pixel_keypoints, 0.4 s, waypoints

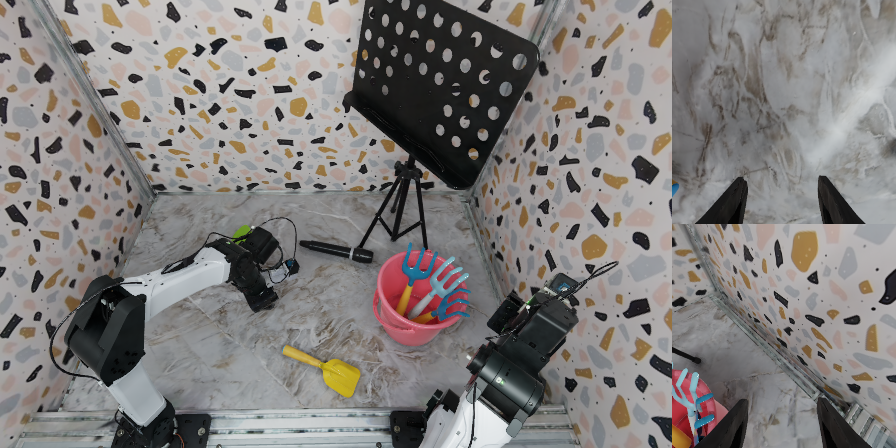R 364 163 628, 60 -18 78, 72 54 -44, 50. L -184 195 888, 13 54 83, 52 68 -52, 50. Camera 881, 1 -64 -76

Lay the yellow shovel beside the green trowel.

R683673500677614498712648502 L433617451447674433450630453
